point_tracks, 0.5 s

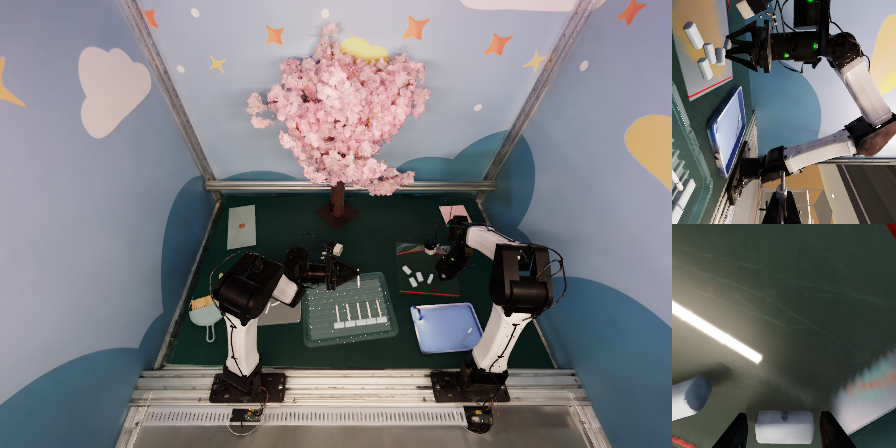R 393 180 972, 0 64 76, 80 -46 38, 48. L 59 154 839, 100 1 0, 1 -65 -76, 4. Camera 883, 0 -63 -77
0: (457.6, 255.7, 0.880)
1: (440.1, 279.5, 0.959)
2: (452.3, 269.4, 0.985)
10: (316.2, 273.4, 0.840)
11: (355.4, 271.9, 0.830)
12: (354.9, 275.9, 0.849)

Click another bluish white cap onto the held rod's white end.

0: (457.8, 255.7, 0.880)
1: (442.4, 277.8, 0.964)
2: (450.5, 271.0, 0.981)
10: (316.2, 273.4, 0.840)
11: (355.4, 272.1, 0.831)
12: (355.0, 275.6, 0.847)
